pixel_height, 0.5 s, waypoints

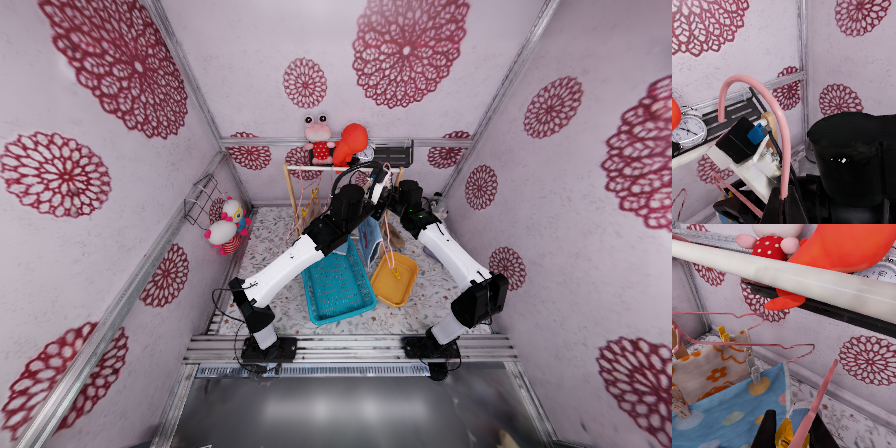R 135 512 583, -54 23 81, 83 -1 56, 20. L 144 399 459, 66 3 75, 74 10 -66, 4. Camera 891, 0 77 63, 100 0 0

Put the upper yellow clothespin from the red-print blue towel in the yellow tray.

R371191378499499500497 L384190492500500500496
